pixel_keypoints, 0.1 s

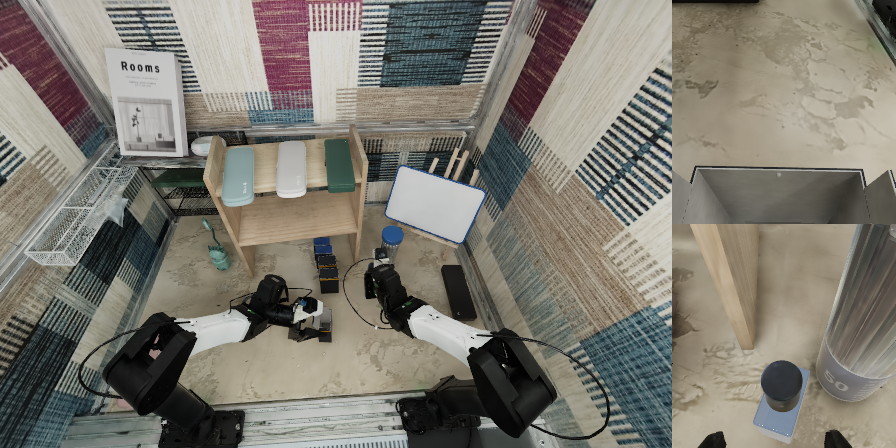R 121 155 890, -13 -28 95, 99 -10 10, 44. L -38 282 813, 91 27 30, -2 77 -64, 61. Camera 900, 0 -64 -77

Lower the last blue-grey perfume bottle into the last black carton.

R550604502528577502550573502 L446640503485670506486634500
